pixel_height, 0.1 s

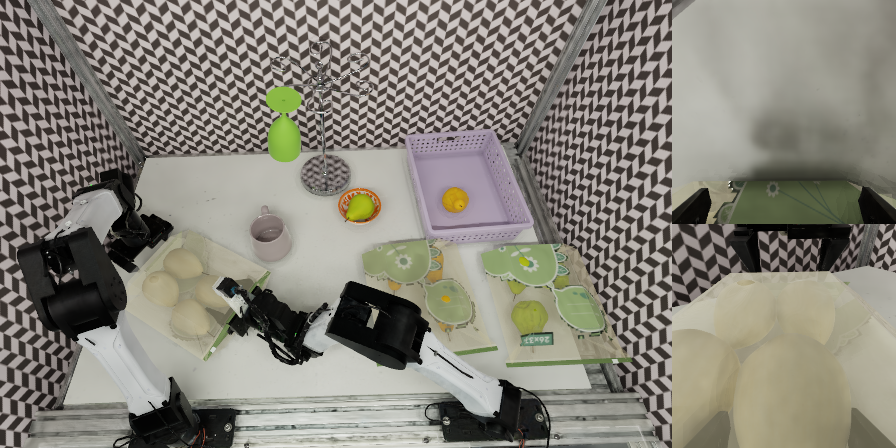R -282 824 346, -86 20 47, 48 0 88, 69. L -469 806 455, -10 99 6, 50 0 87, 92. Camera 861, -2 83 55, 100 2 0

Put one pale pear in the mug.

R221296038501501500496 L155259051494501494500
